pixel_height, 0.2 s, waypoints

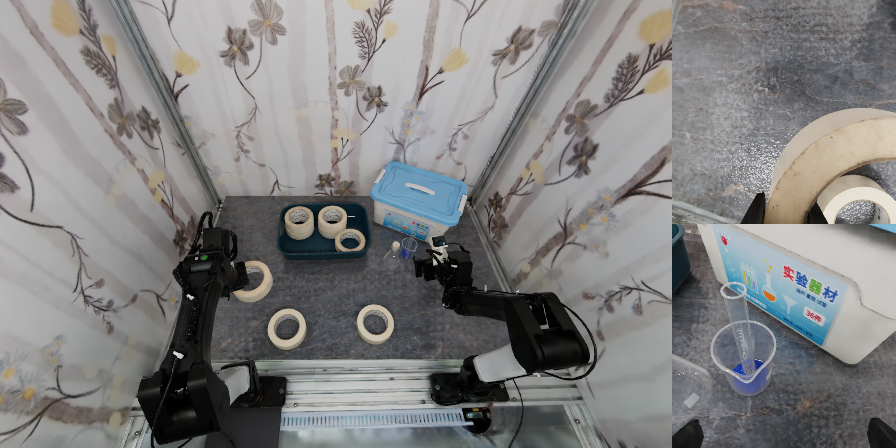R 325 805 516, -13 46 88, 98 -8 19, 95. L -292 720 369, -12 94 32, 94 0 35, 22. Camera 903, 0 77 63, 100 0 0

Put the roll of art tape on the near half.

R429256097 L220310148499492500478
